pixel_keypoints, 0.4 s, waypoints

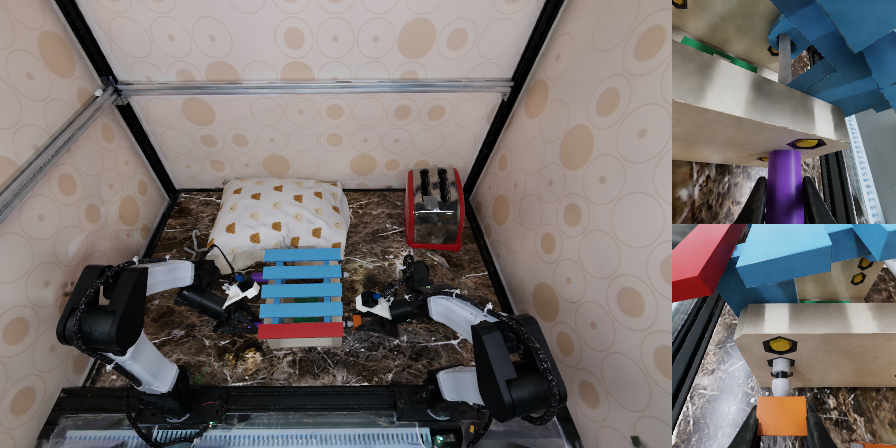R 61 251 802, -87 35 36, -4 -76 65, 31. L -208 260 799, 84 51 20, 3 34 -94, 24. Camera 866, 0 -64 -76

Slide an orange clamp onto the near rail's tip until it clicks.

R562628500519657505519632499 L377619500417657505421644496
